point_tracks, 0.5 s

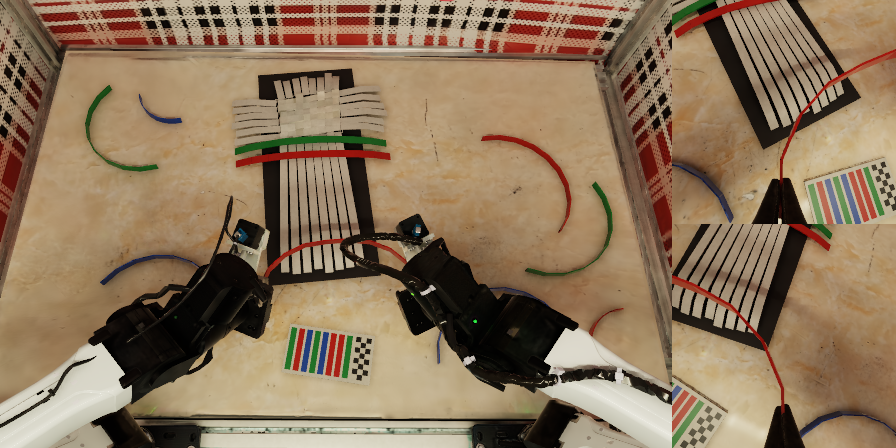R 117 79 756, -22 -22 95, 91 -41 11, 1. L -111 88 763, 32 -21 92, 92 31 -24, 1. Camera 859, 1 -40 -92
0: (451.5, 308.7, 0.642)
1: (409.7, 280.9, 0.755)
2: (422.3, 275.0, 0.757)
10: (217.1, 314.2, 0.653)
11: (266.5, 286.0, 0.761)
12: (254.1, 281.3, 0.766)

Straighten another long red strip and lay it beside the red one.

0: (487.5, 295.4, 0.664)
1: (426.1, 288.5, 0.768)
2: (433.4, 277.9, 0.773)
10: (186.6, 302.3, 0.677)
11: (250.8, 292.0, 0.777)
12: (243.2, 282.0, 0.783)
